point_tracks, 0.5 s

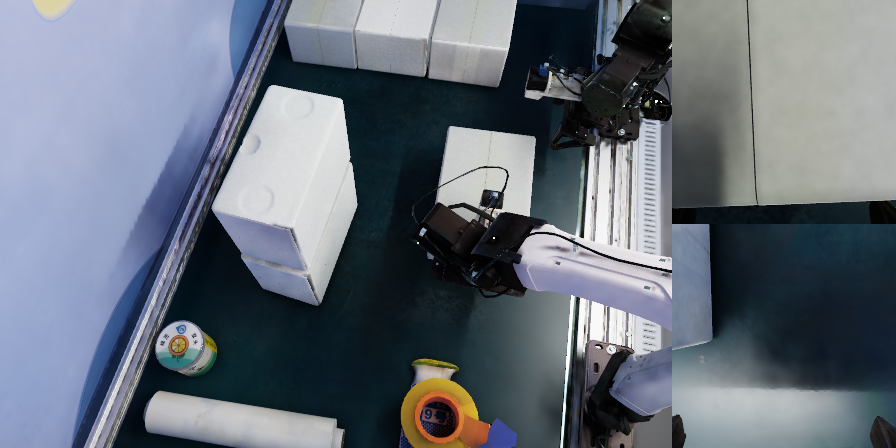R 413 -189 948, -26 33 91, 25 -88 39, 96. L 232 70 846, 19 8 98, 96 18 -20, 96. Camera 896, -10 -43 -90
0: (607.2, 84.8, 0.840)
1: (556.3, 147.8, 0.926)
2: (561.4, 97.5, 0.971)
10: (482.8, 266.4, 0.728)
11: (512.6, 273.4, 0.834)
12: (441.3, 259.8, 0.858)

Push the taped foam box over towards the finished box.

0: (607.1, 84.7, 0.840)
1: (556.1, 147.9, 0.926)
2: (561.4, 97.2, 0.971)
10: (488.8, 207.8, 0.771)
11: (516.1, 214.2, 0.879)
12: (447.6, 205.1, 0.900)
